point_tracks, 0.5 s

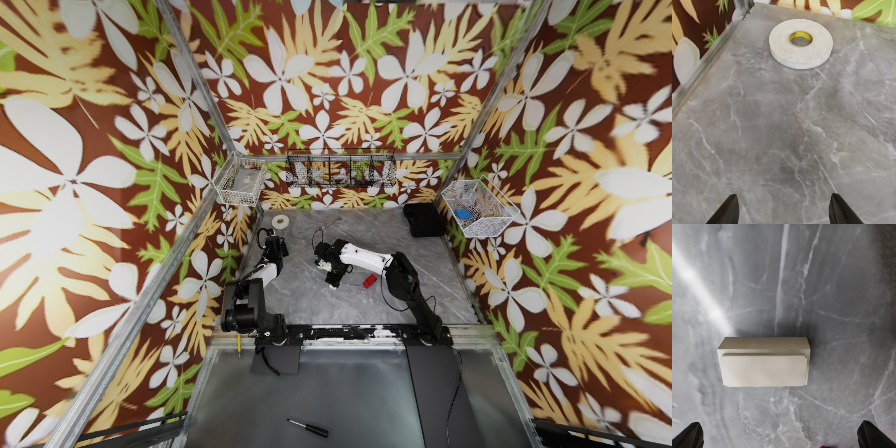R 12 255 893, 3 64 77, 45 -70 56, 86. L -301 114 962, -25 -22 94, 95 -26 19, 51. Camera 922, -2 -64 -77
0: (337.8, 265.8, 0.801)
1: (333.3, 287.4, 0.864)
2: (343.3, 268.3, 0.923)
10: (276.2, 255.2, 0.849)
11: (284.2, 244.4, 0.969)
12: (270.3, 248.3, 0.955)

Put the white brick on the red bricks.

0: (336.3, 266.9, 0.807)
1: (332.1, 288.4, 0.870)
2: (341.4, 268.6, 0.931)
10: (276.3, 255.4, 0.850)
11: (284.5, 244.7, 0.970)
12: (270.5, 248.6, 0.956)
